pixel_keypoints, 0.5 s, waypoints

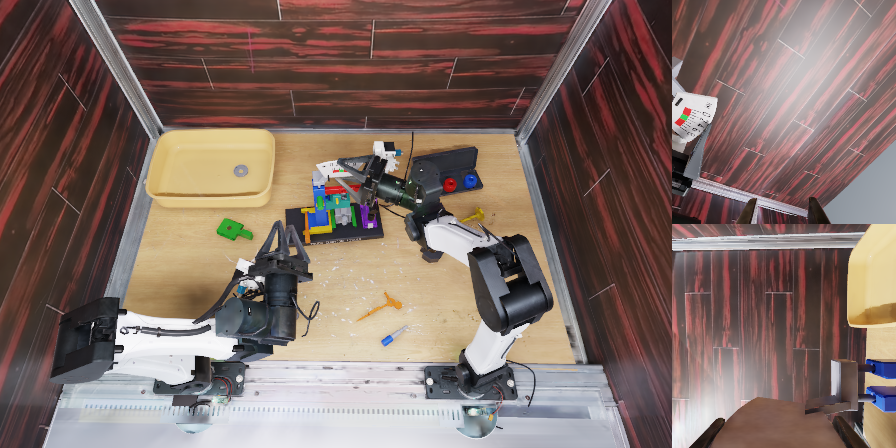R 14 -116 884, -92 -36 15, -6 50 87, 59. L -95 11 731, 0 -92 38, -58 -31 -76, 28. Camera 981, -1 -49 -87

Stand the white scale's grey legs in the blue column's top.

R557451502507407505505437499 L445607500438502497458516503
